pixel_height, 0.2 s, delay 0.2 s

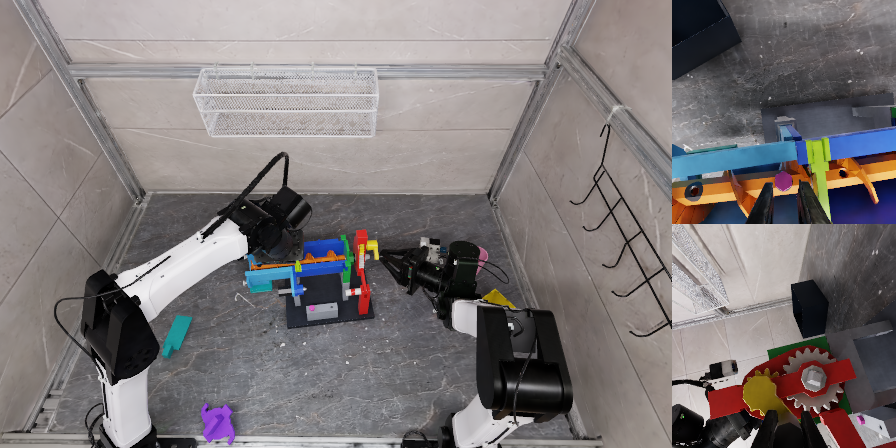R 117 708 498, -80 17 58, 2 97 -25, 16. L -115 696 501, 6 90 43, 100 -7 1, 18. Camera 873, 0 76 65, 100 0 0

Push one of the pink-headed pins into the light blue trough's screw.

R386257165500500500497 L284250199499501500499
